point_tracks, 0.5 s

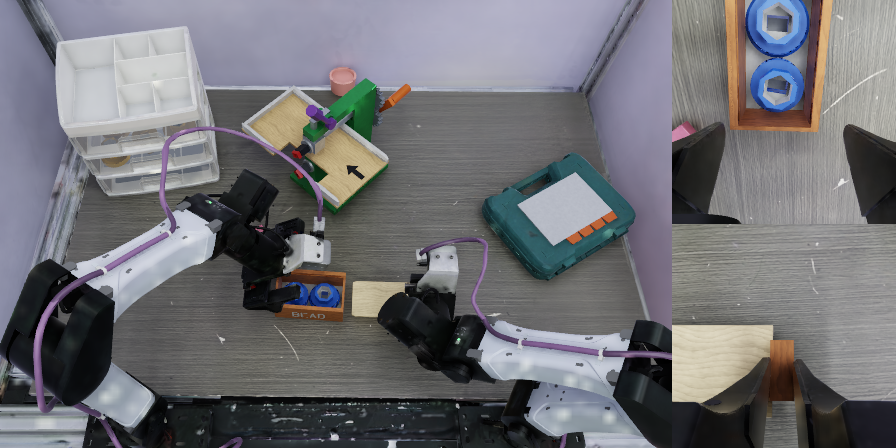R 157 128 983, 7 -48 88, 100 2 -6, 17. L -95 102 966, 54 45 71, -3 86 -52, 88. Camera 980, 0 -49 -87
0: (430.8, 341.9, 0.878)
1: (414.5, 296.4, 0.984)
2: (435.7, 297.1, 0.982)
10: (234.9, 254.2, 0.880)
11: (278.5, 311.9, 0.938)
12: (283.4, 255.1, 0.993)

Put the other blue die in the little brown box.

0: (427.5, 340.3, 0.875)
1: (416.3, 293.2, 0.979)
2: (428.2, 293.8, 0.978)
10: (218.8, 258.6, 0.908)
11: (281.2, 307.5, 0.932)
12: (288.5, 249.4, 0.984)
